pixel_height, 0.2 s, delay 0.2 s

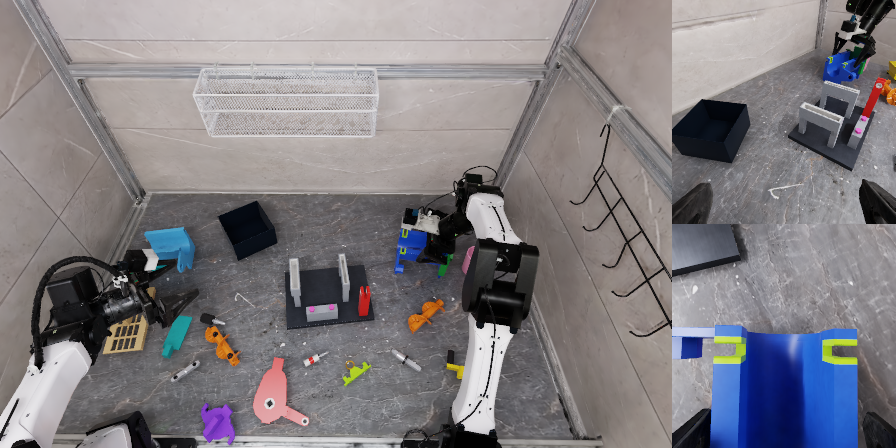R 229 784 594, -47 86 19, 20 -11 97, 94. L -321 656 406, 73 24 64, 66 0 -75, 94. Camera 873, 0 76 65, 100 0 0

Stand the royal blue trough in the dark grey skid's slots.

R422243091500500500500 L180279217
